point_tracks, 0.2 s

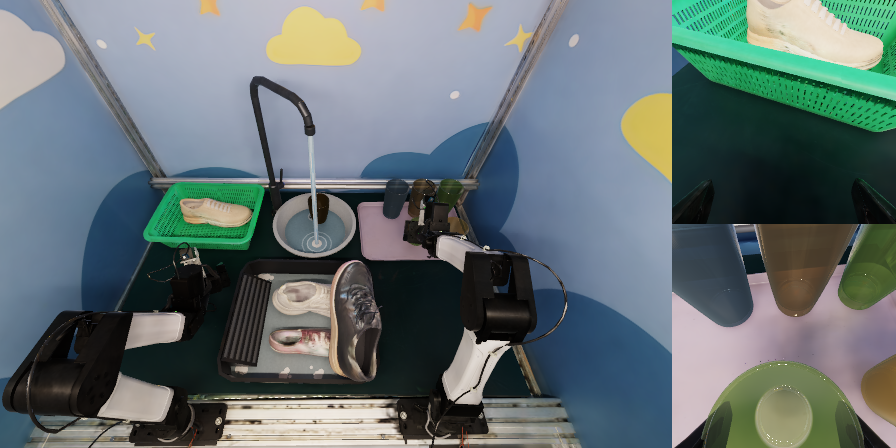R 277 20 917, 7 -11 99, 99 10 -6, 72. L -397 142 829, -28 -35 89, 95 -25 20, 96. Camera 794, 2 -64 -77
0: (428.4, 235.4, 0.798)
1: (404.9, 228.7, 0.920)
2: (432.7, 231.5, 0.915)
10: (197.9, 293.8, 0.721)
11: (224.4, 265.5, 0.840)
12: (184.3, 276.4, 0.817)

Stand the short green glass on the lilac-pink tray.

0: (428.6, 237.1, 0.805)
1: (406.2, 229.6, 0.926)
2: (432.4, 232.4, 0.921)
10: (197.9, 293.7, 0.721)
11: (224.4, 265.5, 0.840)
12: (184.3, 276.3, 0.817)
